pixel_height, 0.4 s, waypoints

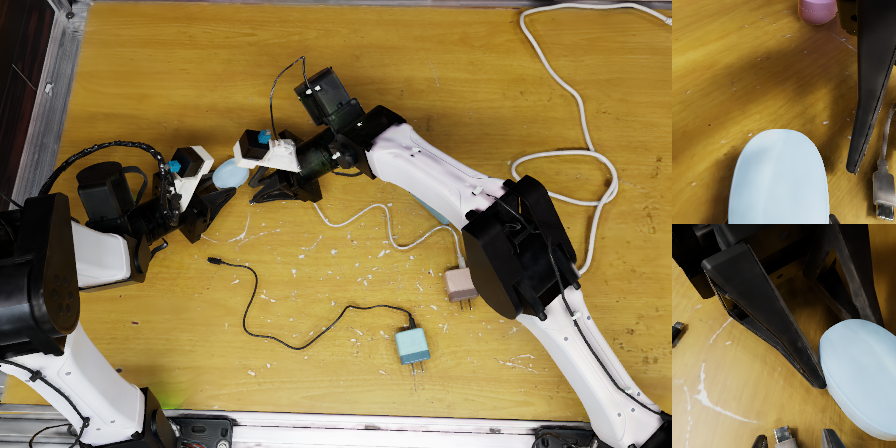R -125 767 321, -82 52 -25, -22 11 97, 26. L -187 776 334, 66 42 63, 69 0 -72, 38. Camera 793, -1 95 33, 100 1 0

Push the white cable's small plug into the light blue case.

R261191022500500500499 L220185018500500500493
